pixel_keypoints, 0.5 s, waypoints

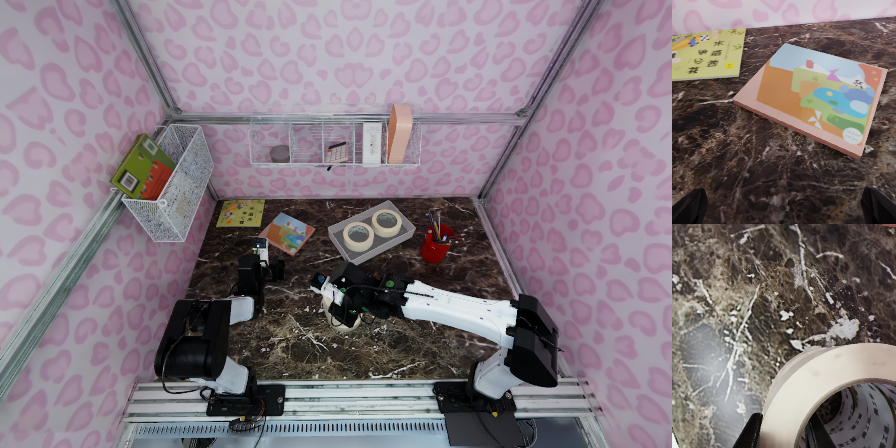R -5 226 767, -48 35 81, 44 -70 56, 25. L -232 116 942, 0 -40 92, 100 5 2, 92. Camera 879, -1 -63 -78

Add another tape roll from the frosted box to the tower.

R523617501493641492505608511 L422582500
